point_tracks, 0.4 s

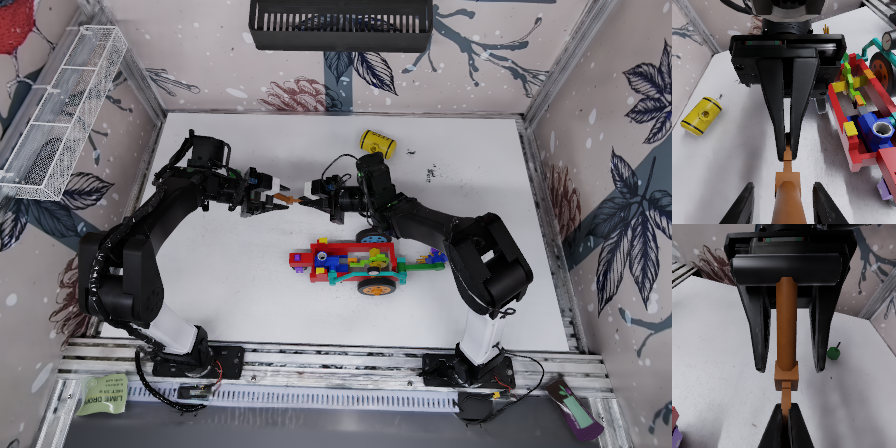R -72 -52 865, -96 2 30, 4 -98 19, 6. L -118 -59 855, 90 11 41, -4 98 -18, 37. Camera 908, -1 -45 -89
0: (355.2, 199.6, 0.830)
1: (304.1, 206.8, 0.863)
2: (304.8, 196.0, 0.868)
10: (229.7, 190.3, 0.806)
11: (283.0, 210.4, 0.850)
12: (284.6, 185.9, 0.860)

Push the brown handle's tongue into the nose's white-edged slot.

0: (355.2, 199.6, 0.830)
1: (304.2, 205.6, 0.863)
2: (304.7, 197.2, 0.867)
10: (230.5, 192.7, 0.807)
11: (283.4, 212.7, 0.853)
12: (284.8, 188.1, 0.864)
